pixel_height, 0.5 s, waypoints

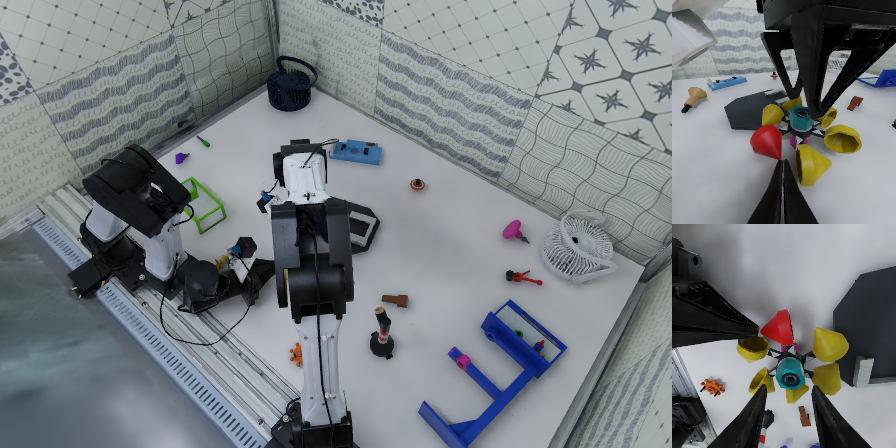R -56 770 537, 0 100 -2, 57 2 82, 43. L -123 816 525, 83 20 52, 53 0 -85, 0. Camera 856, 0 79 62, 100 0 0

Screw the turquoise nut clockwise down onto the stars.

R308249082503564496501 L277266040
